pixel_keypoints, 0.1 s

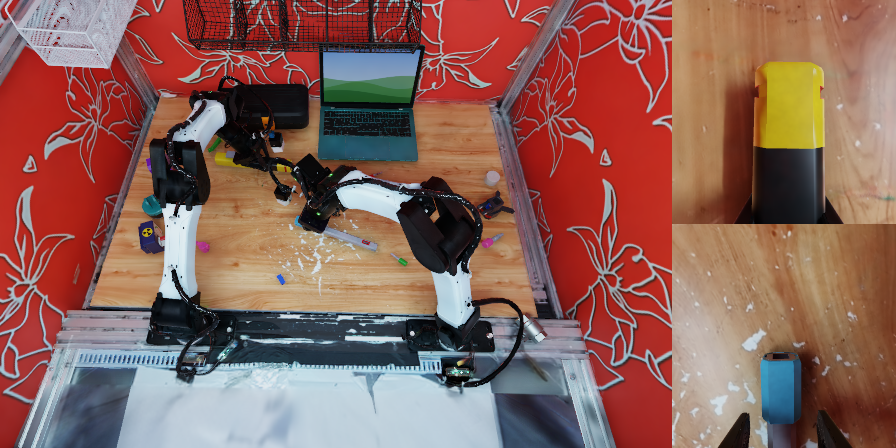R -68 -9 942, -33 31 89, 36 -83 42, 41. L -208 -178 1047, 49 45 75, -12 88 -46, 33. Camera 869, 1 -46 -89

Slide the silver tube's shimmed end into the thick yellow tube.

R488476515471511515479487512 L402372500428418503432402497
